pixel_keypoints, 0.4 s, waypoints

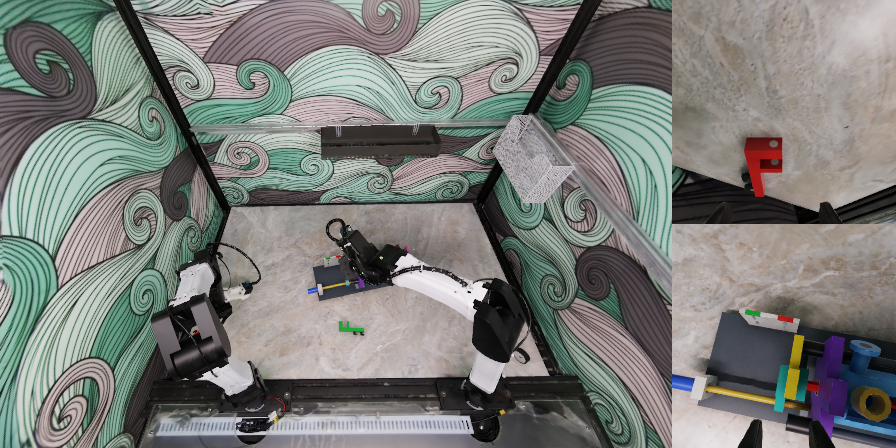R 44 122 860, -25 9 97, 91 -31 26, 26. L -373 289 854, -18 74 65, 62 59 -51, 50. Camera 905, -2 -64 -77

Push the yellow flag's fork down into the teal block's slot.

R522568533508563536519559528 L378604500388652497377622503
